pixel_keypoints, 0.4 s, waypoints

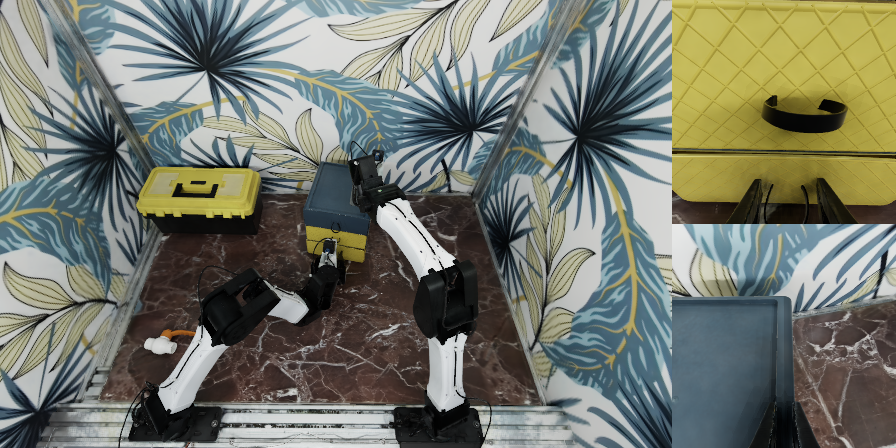R 102 -88 929, 14 -19 97, 98 17 -11, 11. L -6 92 1025, 20 -61 76, 98 14 -14, 39. Camera 920, 1 -61 -79

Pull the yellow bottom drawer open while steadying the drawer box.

R534460500532452499539455501 L489589518504550520490546517
